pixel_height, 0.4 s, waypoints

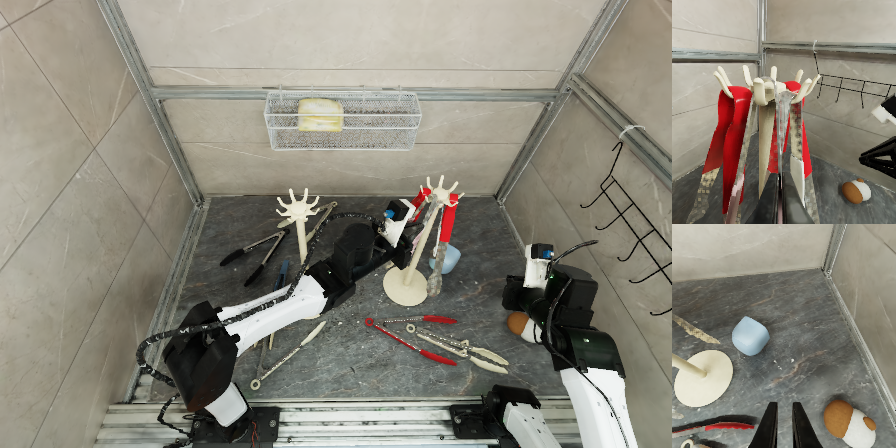R 420 642 369, 10 56 82, 99 0 -12, 12. L 186 538 437, 82 -1 57, 57 -7 -82, 4. Camera 886, 1 77 64, 100 -1 0

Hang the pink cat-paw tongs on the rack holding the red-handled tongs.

R514280244500500500499 L417229340499499500496
